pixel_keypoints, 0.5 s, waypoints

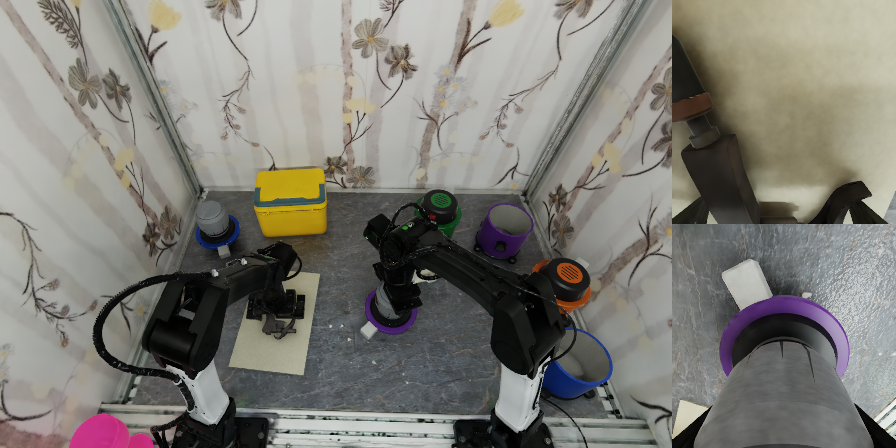R 140 175 875, 0 62 78, 33 74 -58, 88. L -149 246 961, 4 62 78, 100 -2 -3, 99. Camera 920, -1 -63 -77

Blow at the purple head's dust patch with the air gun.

R562571508548586501563633512
